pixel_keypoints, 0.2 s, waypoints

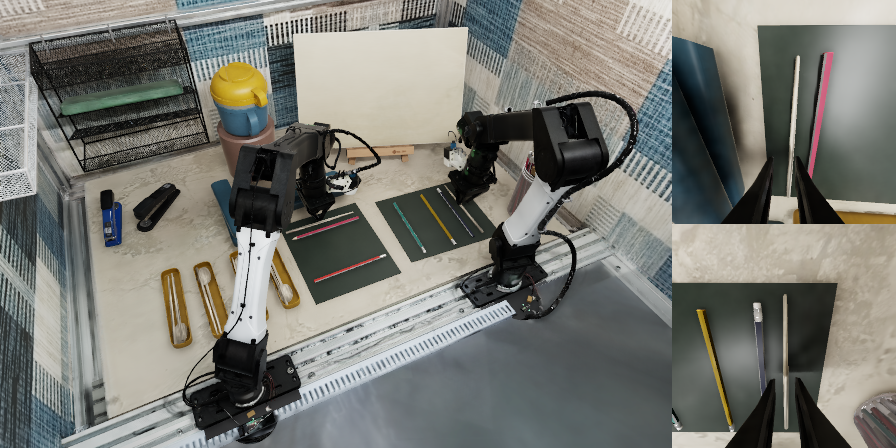R 329 -65 1166, -4 58 81, 93 -27 24, 22. L -47 -26 1129, 4 63 78, 41 70 -59, 22. Camera 851, 0 -67 -74

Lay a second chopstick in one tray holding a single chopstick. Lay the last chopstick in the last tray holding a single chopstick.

R641416498619466498636458500 L479435502488496499480476503
